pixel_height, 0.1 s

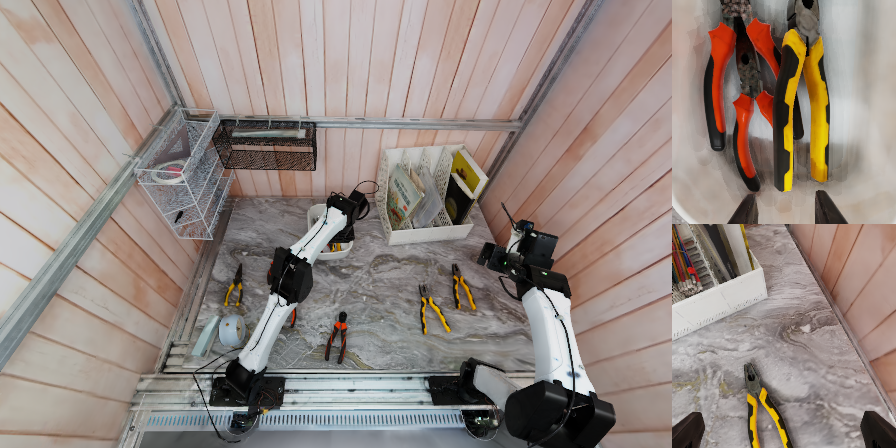R 487 667 427, 27 68 68, 93 0 -37, 89. L 4 803 580, -18 95 27, 98 14 15, 31. Camera 892, 1 78 63, 100 -1 0

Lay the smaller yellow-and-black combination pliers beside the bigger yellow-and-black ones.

R501256225500500500501 L333240076502500499502
